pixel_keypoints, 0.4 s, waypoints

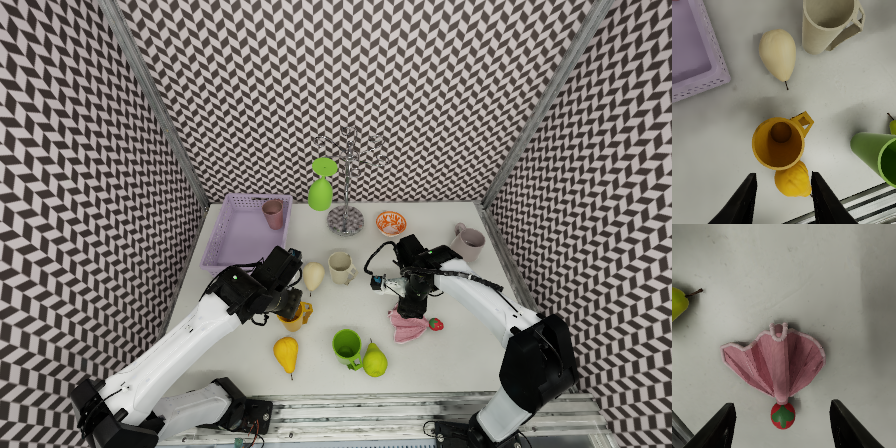R 198 224 814, -6 59 80, 25 -77 59, 65. L -122 187 723, 13 27 95, 94 28 -21, 42. Camera 879, 1 -63 -77

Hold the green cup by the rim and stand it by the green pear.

R585593489572647480575601491 L435609500462617501442606499
